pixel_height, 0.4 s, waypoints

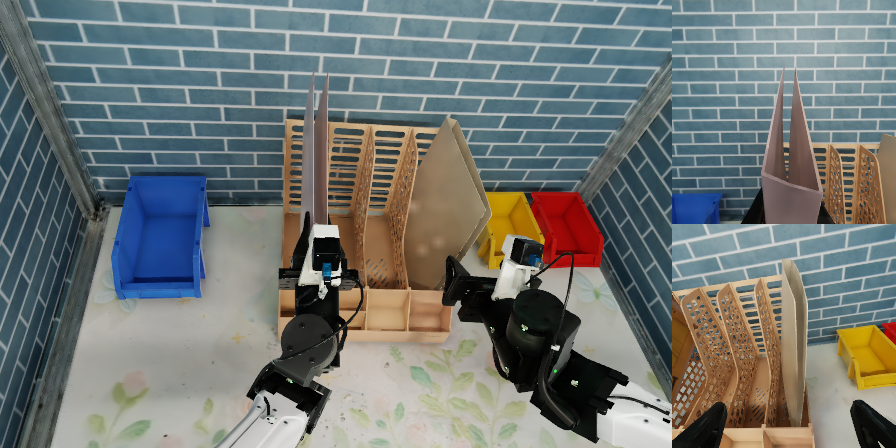R 287 603 426, -10 20 97, 99 14 7, 86. L 27 515 420, -5 -32 94, 100 2 6, 18. Camera 861, 8 77 63, 99 -10 0

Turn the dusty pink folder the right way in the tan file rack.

L310203316467501495482
